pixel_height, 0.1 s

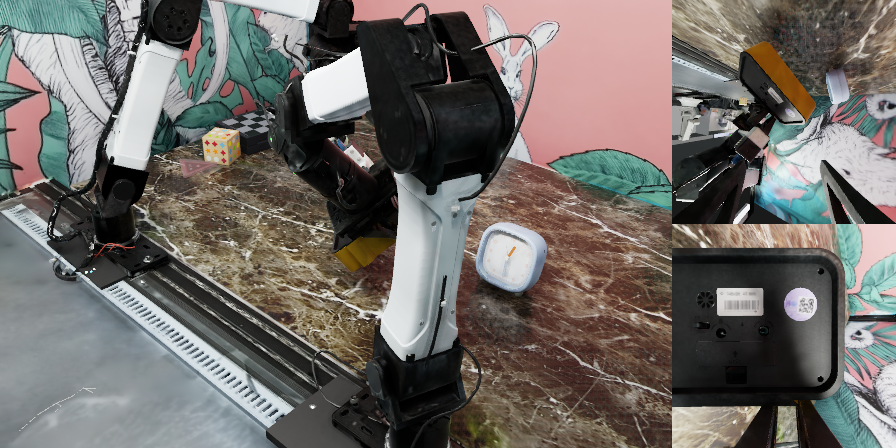R 87 455 750, 64 72 28, 75 -67 1, 16. L 41 384 917, 34 46 -82, 91 7 41, 71. Camera 579, 0 51 86, 100 0 0

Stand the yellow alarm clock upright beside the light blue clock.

R411203159498481476485 L361141178499500501501
